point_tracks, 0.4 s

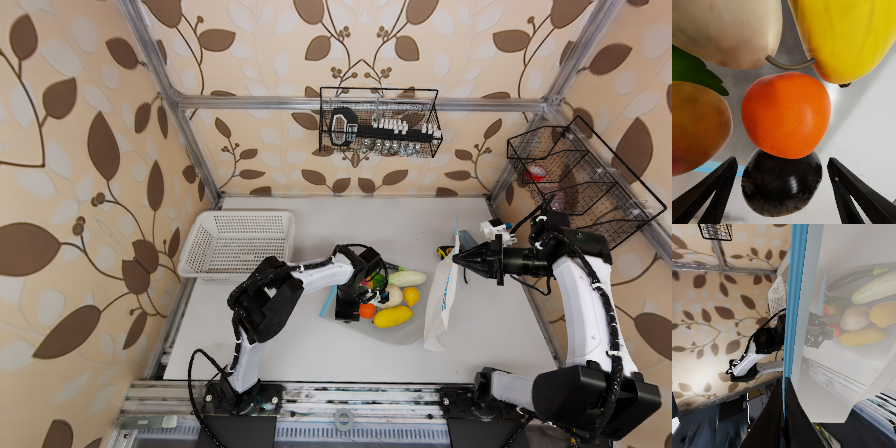R 278 79 664, -86 2 52, 38 70 61, 3. L 35 248 895, 1 63 78, -6 78 -63, 92. Camera 889, 0 -63 -78
0: (521.4, 261.3, 0.602)
1: (458.1, 255.5, 0.657)
2: (459.3, 261.8, 0.671)
10: (348.7, 287.3, 0.802)
11: (346.8, 323.5, 0.860)
12: (348.3, 288.6, 0.930)

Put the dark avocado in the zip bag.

0: (521.4, 261.2, 0.602)
1: (458.1, 255.9, 0.658)
2: (459.2, 261.4, 0.670)
10: (348.6, 283.7, 0.786)
11: (346.6, 321.6, 0.842)
12: (348.1, 286.0, 0.914)
